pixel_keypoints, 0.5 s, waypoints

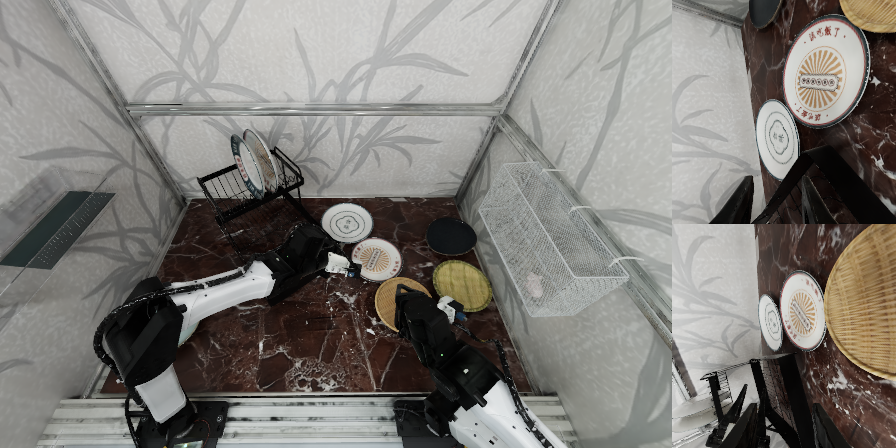R 163 177 662, -9 -34 94, 5 94 34, 39. L 10 77 768, 57 -11 82, -18 95 26, 34. Camera 795, 0 -64 -77

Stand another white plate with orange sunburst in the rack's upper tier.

R605667574592611577593646561 L484572548506573544513548539
